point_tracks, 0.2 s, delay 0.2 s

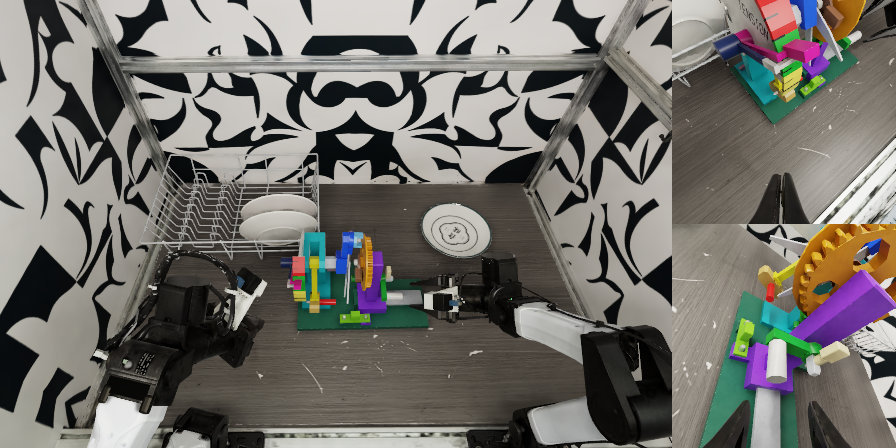R 178 159 851, -91 2 41, 1 -100 8, 41. L -145 183 698, 47 4 88, 79 42 -44, 0. Camera 887, 1 -63 -78
0: (472.7, 298.6, 0.801)
1: (415.8, 309.5, 0.849)
2: (415.6, 281.6, 0.853)
10: (206.0, 339.3, 0.592)
11: (260.5, 327.3, 0.694)
12: (252.8, 321.5, 0.703)

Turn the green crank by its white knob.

0: (506.0, 308.0, 0.760)
1: (444.3, 320.4, 0.804)
2: (443.4, 290.8, 0.811)
10: (206.1, 339.3, 0.592)
11: (260.6, 327.1, 0.694)
12: (252.9, 321.3, 0.703)
